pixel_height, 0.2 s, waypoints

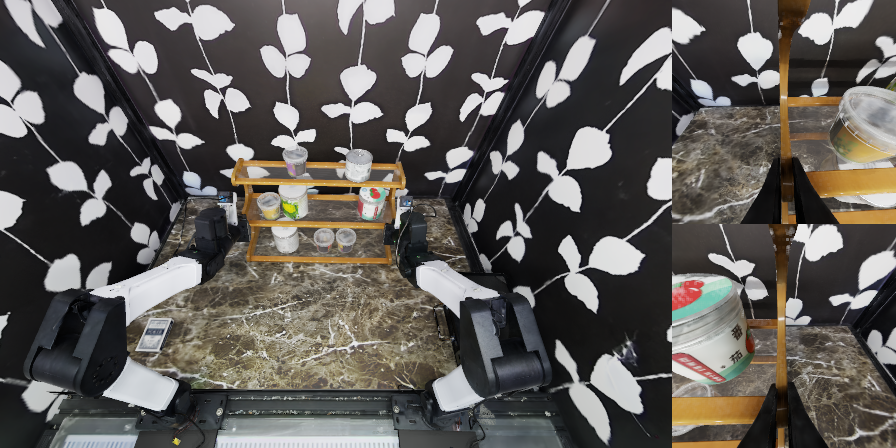R 193 621 524, 1 40 92, 100 1 -1, 11. L -284 613 527, 4 39 92, 100 -1 -4, 12. Camera 797, 1 77 64, 100 -1 0

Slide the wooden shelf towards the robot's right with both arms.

R393222167503498498489 L242221164503495502488
